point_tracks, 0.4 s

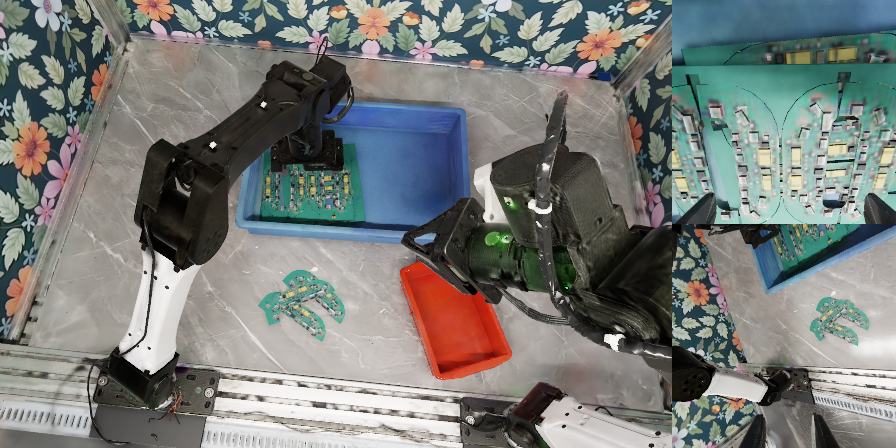R 96 25 514, -58 -4 82, 65 58 49, 23. L -52 -104 870, 0 37 93, 100 -3 1, 84. Camera 824, 2 -38 -92
0: (515.1, 255.9, 0.416)
1: (409.5, 235.3, 0.504)
2: (430.7, 256.0, 0.525)
10: (305.0, 135.9, 0.758)
11: (335.8, 169.3, 0.871)
12: (282.0, 170.9, 0.869)

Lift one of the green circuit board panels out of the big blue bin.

0: (515.1, 255.9, 0.416)
1: (409.6, 235.3, 0.504)
2: (430.6, 256.0, 0.525)
10: (305.7, 139.0, 0.762)
11: (334.6, 174.2, 0.874)
12: (281.1, 175.2, 0.870)
